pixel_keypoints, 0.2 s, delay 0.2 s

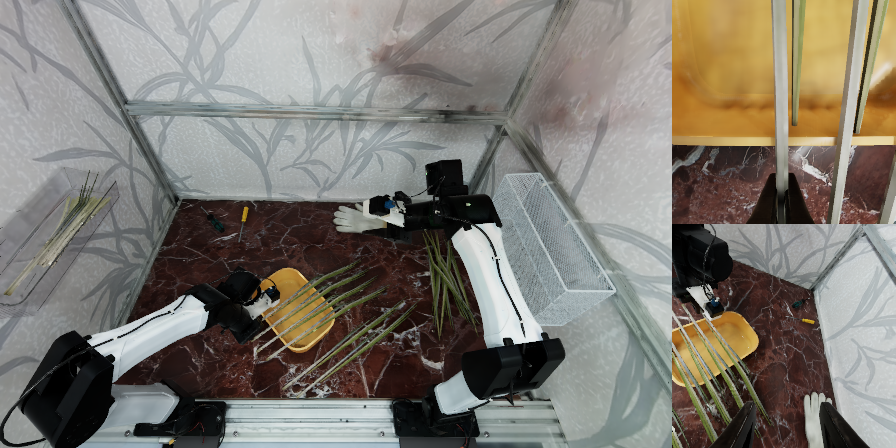R 74 -5 690, -83 8 56, 6 -97 23, 44. L -227 284 836, 15 51 85, 67 58 -46, 6. Camera 895, 3 -64 -77

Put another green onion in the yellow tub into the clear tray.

R584489500532519499533474501 L397633485420651490416644486
